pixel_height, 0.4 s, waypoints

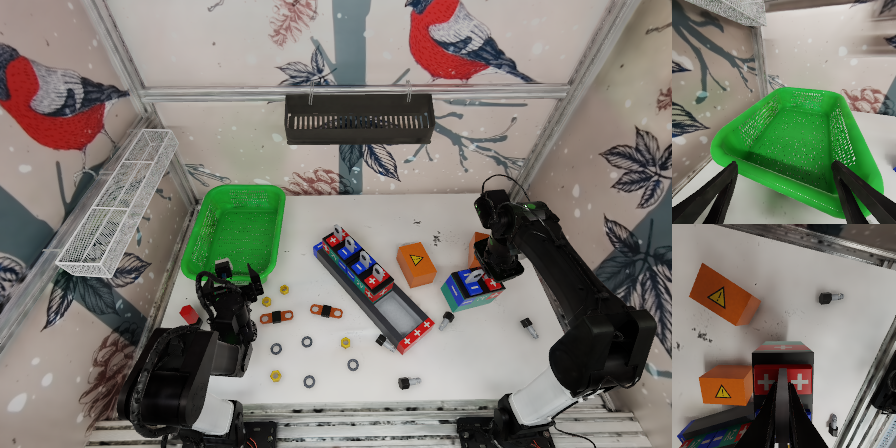R 379 703 431, 23 96 13, 27 6 -96, 8. L -276 753 461, -34 12 93, 94 2 34, 90. Camera 887, 0 77 64, 100 0 0

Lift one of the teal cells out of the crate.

R510282157492544490492 L230273135
